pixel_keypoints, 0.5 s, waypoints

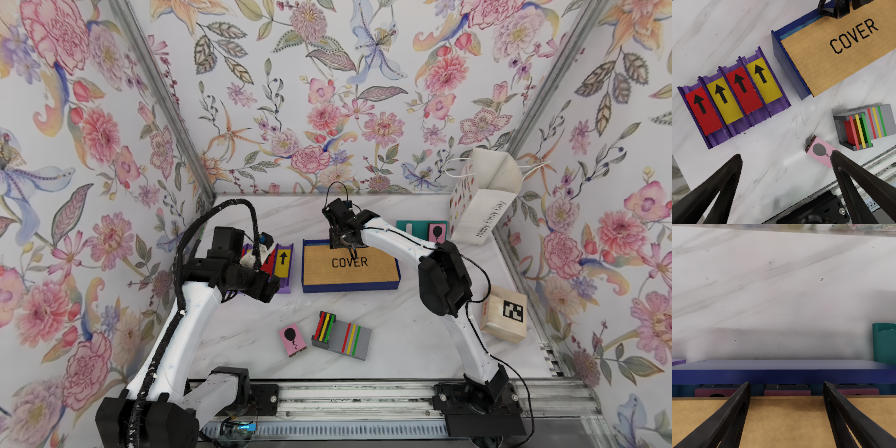R 39 52 979, -1 15 99, 100 -6 2, 75. L -196 148 776, 22 23 95, 89 34 -29, 94. Camera 881, 0 -64 -77

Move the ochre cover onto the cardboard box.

R514523507496530506527527506 L402579500
